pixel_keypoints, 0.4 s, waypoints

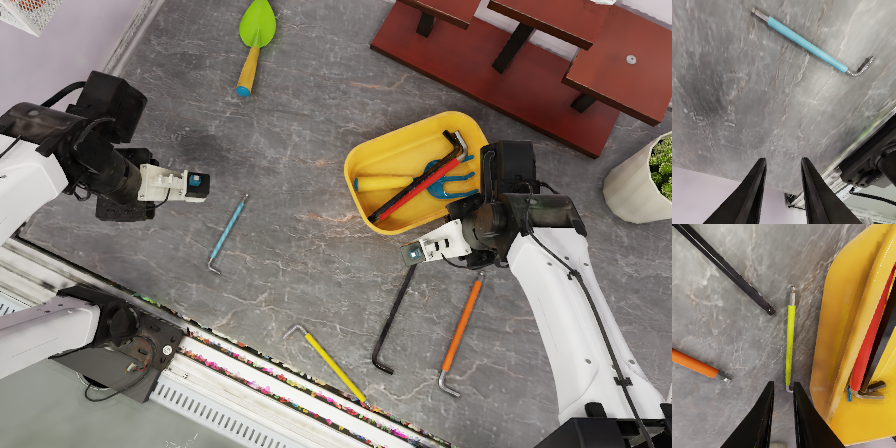R 202 16 709, -4 9 100, -33 -94 7, 21. L -295 -38 685, -2 21 98, 1 98 -21, 39. Camera 752, 1 -20 -98

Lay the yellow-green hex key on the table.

R652504501627528501619497500 L240413501275479500292425501
